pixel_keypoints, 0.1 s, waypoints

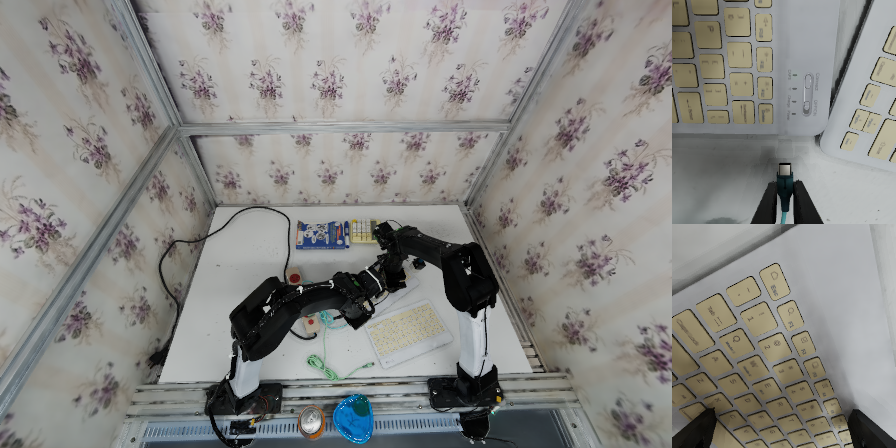R 189 198 985, 0 65 76, 17 75 -64, 90. L 60 301 880, 11 57 82, 59 62 -51, 9. Camera 892, 1 -65 -76

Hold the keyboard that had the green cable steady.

R556559514547567511556607511 L519625508522647508519639503
